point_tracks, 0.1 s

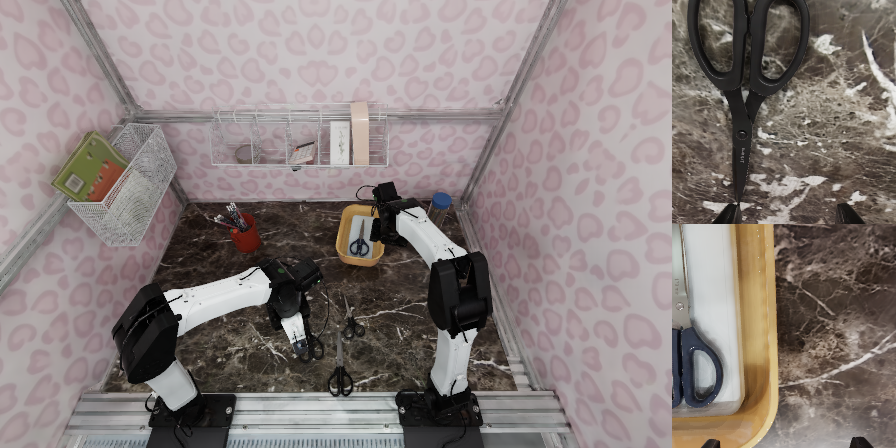R 163 47 928, 8 31 95, 98 17 -14, 56. L -121 268 817, 1 62 78, -92 31 -23, 43. Camera 885, -1 -64 -77
0: (391.6, 227.7, 0.815)
1: (375.9, 236.9, 0.934)
2: (400.0, 241.2, 0.923)
10: (286.0, 302.9, 0.723)
11: (281.4, 325.2, 0.810)
12: (303.0, 316.4, 0.824)

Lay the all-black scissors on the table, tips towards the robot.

0: (391.6, 227.7, 0.815)
1: (375.8, 236.9, 0.934)
2: (400.2, 241.3, 0.923)
10: (291.2, 303.4, 0.729)
11: (285.2, 325.8, 0.814)
12: (307.1, 318.7, 0.827)
